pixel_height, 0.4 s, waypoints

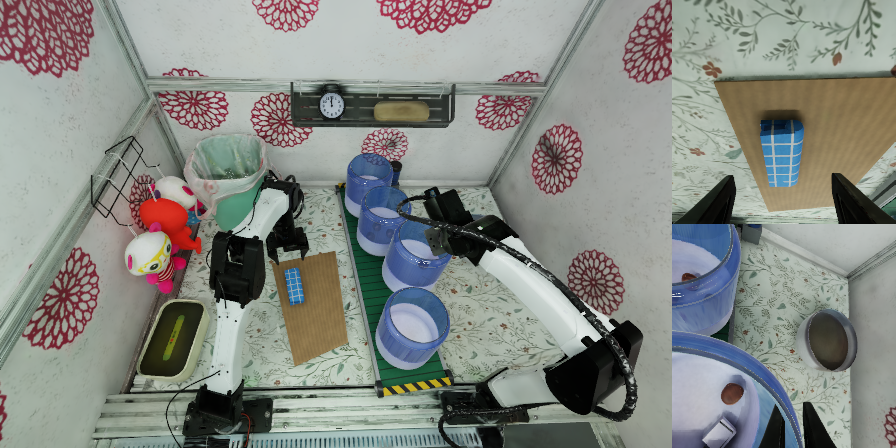R 294 629 478, 25 72 65, 89 -44 14, 11. L -118 804 506, 6 98 -20, 97 -1 22, 69. Camera 888, 2 78 62, 100 -2 0

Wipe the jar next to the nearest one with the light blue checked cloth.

R471240235473541518489 L290258084500500500501
